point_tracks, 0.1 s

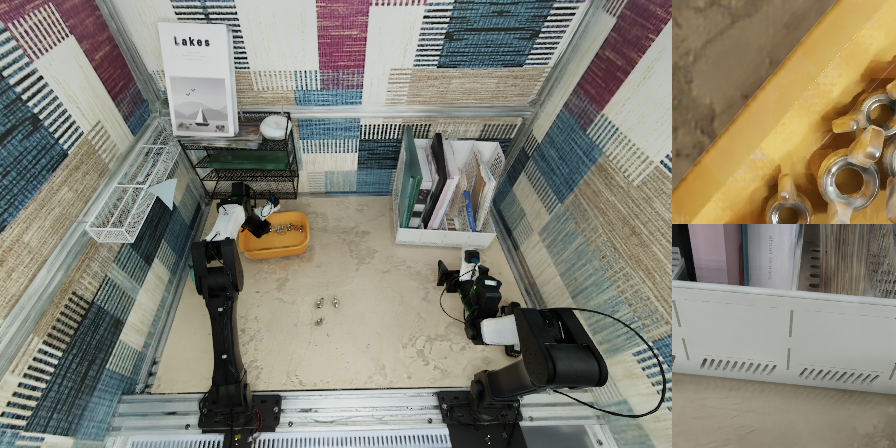R 373 122 929, 0 -60 80, 100 -3 -2, 89. L -259 18 1099, 22 27 94, 75 57 -34, 17. Camera 904, 0 -62 -79
0: (470.3, 294.0, 0.833)
1: (438.6, 264.1, 0.930)
2: (474.1, 263.0, 0.928)
10: (249.0, 219.8, 0.987)
11: (268.6, 231.9, 1.093)
12: (261.9, 226.1, 1.105)

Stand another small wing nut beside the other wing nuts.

0: (470.3, 293.9, 0.833)
1: (438.6, 264.0, 0.930)
2: (474.2, 262.9, 0.928)
10: (249.2, 220.7, 0.990)
11: (268.5, 233.0, 1.096)
12: (261.8, 227.3, 1.109)
